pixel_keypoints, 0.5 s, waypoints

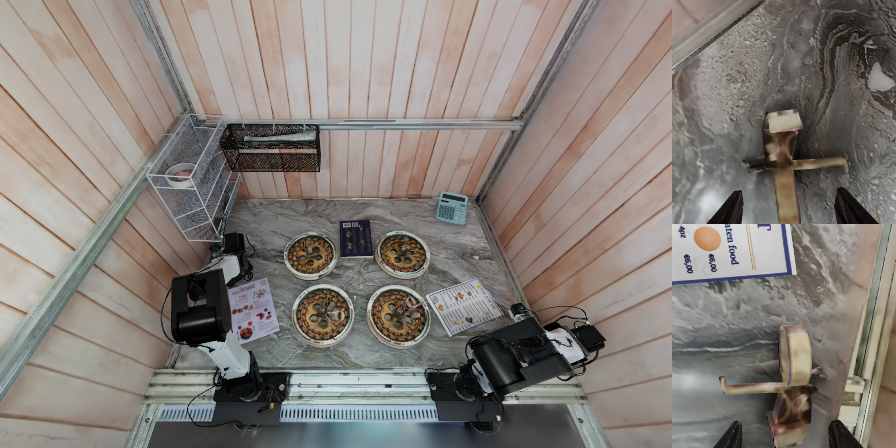R 565 359 828, 18 28 94, 95 -29 -10, 48. L -368 182 990, -38 31 87, 63 -60 48, 51. Camera 907, -2 -64 -77

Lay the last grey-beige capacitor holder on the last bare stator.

R706684507673680506698671505 L402572511409568512391591507
